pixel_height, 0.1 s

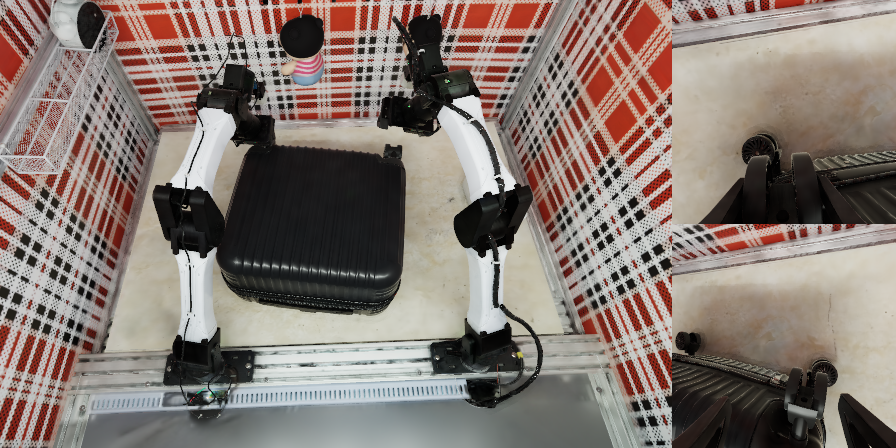R 140 673 666, -28 85 46, 96 28 6, 79. L -193 744 694, 17 88 44, 98 -10 -19, 45. Camera 930, 0 86 50, 100 1 0

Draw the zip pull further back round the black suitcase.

R396125258500500500501 L277144174499524500456
